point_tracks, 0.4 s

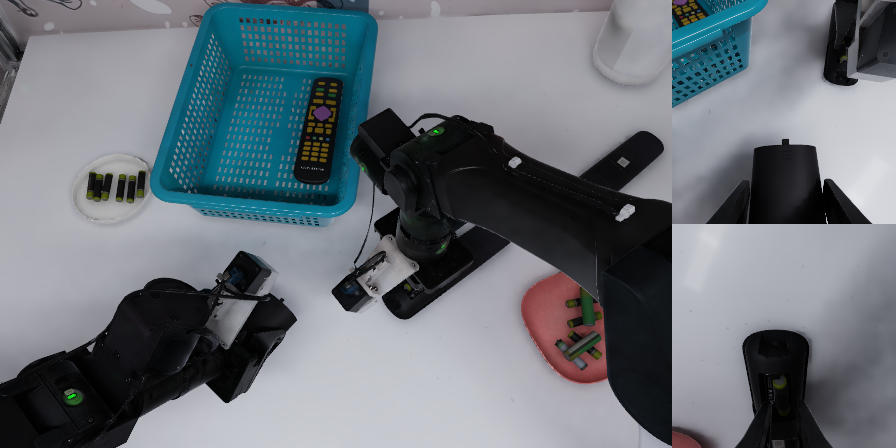R 101 61 733, 5 48 88, -57 -71 41, 17. L -89 114 670, 52 -17 84, 74 57 -35, 49. Camera 724, -3 -47 -88
0: (425.3, 227.3, 0.627)
1: (426.2, 283.3, 0.725)
2: (407.9, 261.6, 0.740)
10: (181.0, 361.6, 0.569)
11: (280.0, 342.9, 0.658)
12: (238.0, 304.8, 0.682)

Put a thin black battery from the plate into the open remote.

0: (425.1, 234.0, 0.633)
1: (422.3, 285.2, 0.733)
2: (409.9, 270.7, 0.743)
10: (181.1, 361.7, 0.569)
11: (279.1, 342.1, 0.659)
12: (238.9, 305.7, 0.681)
